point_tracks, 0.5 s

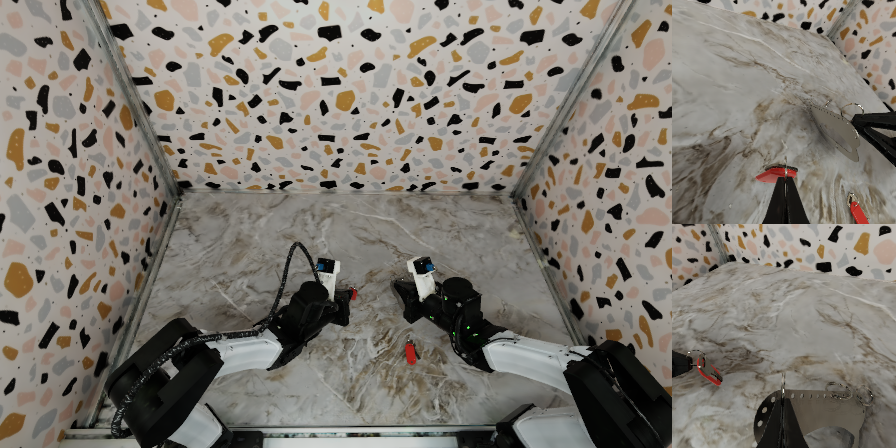R 152 150 869, -58 -32 75, 81 -32 50, 2. L 30 166 859, 59 -24 77, 80 5 -60, 2. Camera 875, 2 -64 -77
0: (438.3, 311.0, 0.779)
1: (395.6, 287.9, 0.863)
2: (402.0, 284.3, 0.874)
10: (316.7, 315.5, 0.767)
11: (352.3, 294.3, 0.853)
12: (344.9, 292.8, 0.866)

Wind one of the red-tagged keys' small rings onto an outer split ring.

0: (441.9, 313.9, 0.758)
1: (397.7, 285.1, 0.834)
2: (403.9, 281.6, 0.844)
10: (317.8, 318.1, 0.765)
11: (354.3, 289.7, 0.840)
12: (347.6, 284.9, 0.848)
